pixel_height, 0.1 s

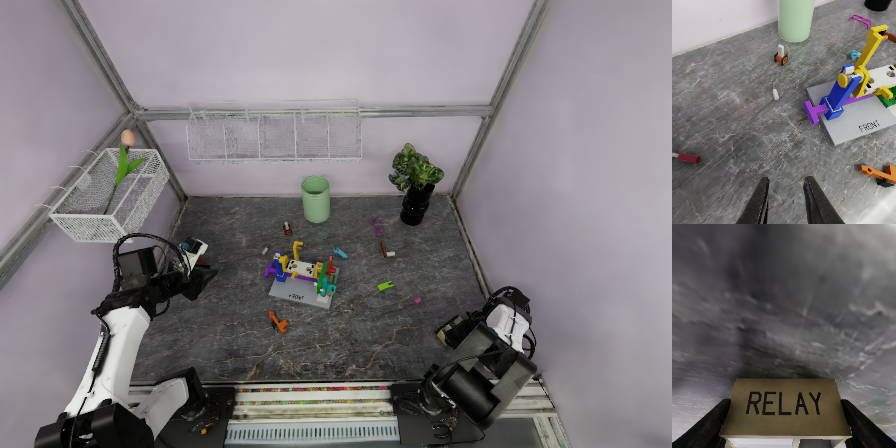R 358 846 278, -13 97 21, -85 0 -52, 80. L -346 692 398, 41 61 68, 85 1 -52, 23. Camera 878, 0 77 63, 100 0 0

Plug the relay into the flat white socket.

R459334034500500500458 L210271186500500500501
